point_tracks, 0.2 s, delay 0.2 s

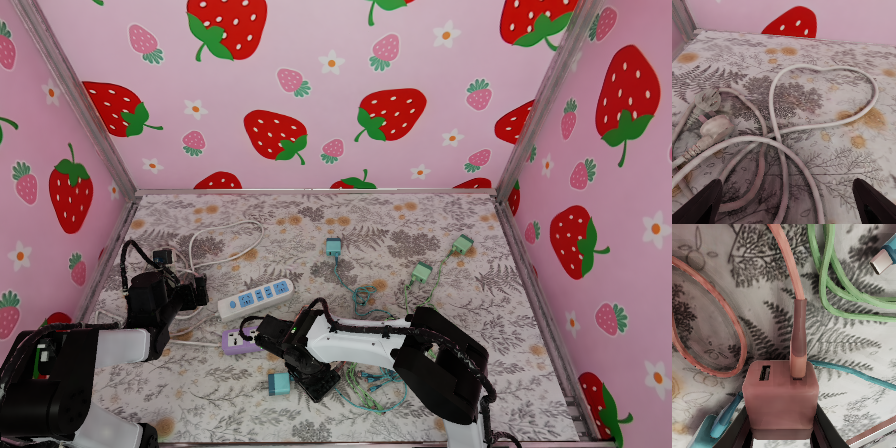R -45 344 834, 2 66 76, 68 54 -49, 39. L -371 137 952, -4 -36 93, 100 -9 0, 95. Camera 887, 0 -65 -76
0: (311.1, 363.6, 0.744)
1: (306.1, 375.1, 0.849)
2: (324.4, 395.8, 0.820)
10: (165.3, 307.6, 0.840)
11: (207.3, 278.0, 0.952)
12: (160.0, 282.3, 0.952)

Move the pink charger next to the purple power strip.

0: (312.2, 367.2, 0.740)
1: (311.5, 384.8, 0.835)
2: (317.7, 391.9, 0.826)
10: (165.3, 307.6, 0.840)
11: (207.2, 278.0, 0.952)
12: (160.0, 282.3, 0.952)
